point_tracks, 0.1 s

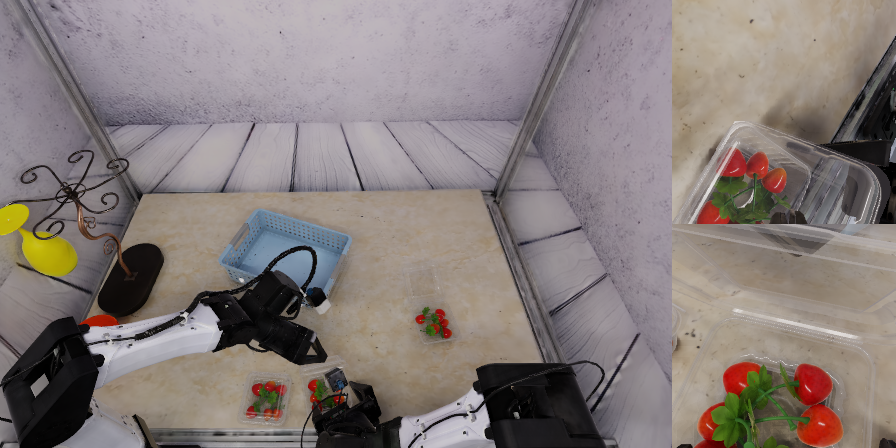R -1 359 793, -39 -19 90, 88 -36 30, 79. L -32 268 778, 70 53 47, 57 -2 -82, 0. Camera 874, -1 -66 -75
0: (361.2, 437.0, 0.685)
1: (314.0, 409.3, 0.778)
2: (356.0, 385.4, 0.808)
10: (274.6, 332.2, 0.721)
11: (323.1, 357.1, 0.770)
12: (317.8, 354.5, 0.786)

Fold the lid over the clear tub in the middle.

0: (361.3, 431.8, 0.657)
1: (312.5, 404.9, 0.751)
2: (356.3, 379.9, 0.781)
10: (272.1, 332.7, 0.717)
11: (320.1, 355.9, 0.771)
12: (314.3, 353.7, 0.786)
